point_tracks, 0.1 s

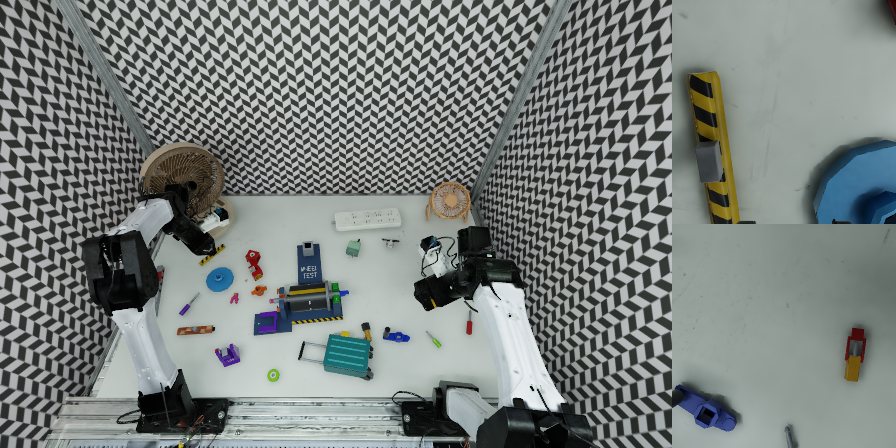R 238 156 759, -17 28 94, 91 -32 26, 92. L -393 79 967, 21 51 83, 72 49 -49, 28. Camera 871, -1 -64 -77
0: (460.6, 282.9, 0.646)
1: (414.1, 296.8, 0.744)
2: (452.0, 279.5, 0.774)
10: (186.2, 230.1, 0.867)
11: (213.8, 253.5, 0.956)
12: (205.8, 245.3, 0.979)

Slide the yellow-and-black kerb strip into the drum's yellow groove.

0: (460.6, 282.8, 0.646)
1: (414.0, 296.7, 0.744)
2: (452.1, 279.4, 0.774)
10: (183.9, 228.0, 0.874)
11: (211.4, 249.6, 0.967)
12: (202.9, 241.7, 0.987)
